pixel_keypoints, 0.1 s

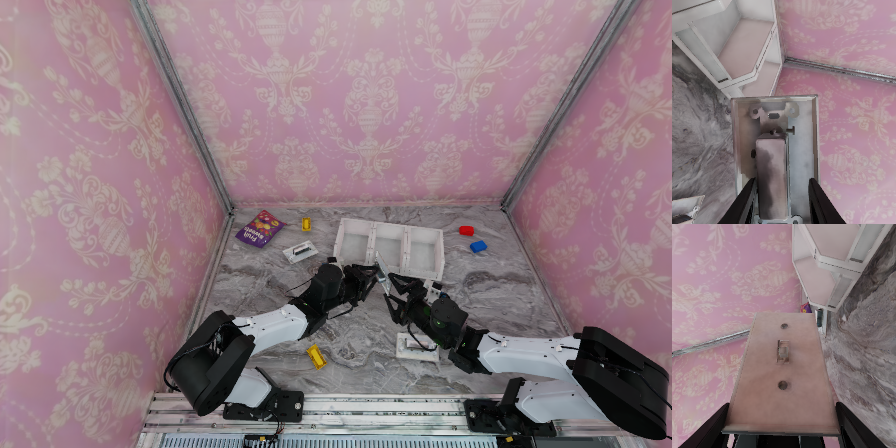R 146 167 789, -58 -49 66, -8 83 55, 70. L 105 141 816, 79 -27 55, 10 -83 -55, 35. Camera 897, -3 -65 -76

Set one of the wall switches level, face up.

R588639498556579504551606489 L494609480530572480527597486
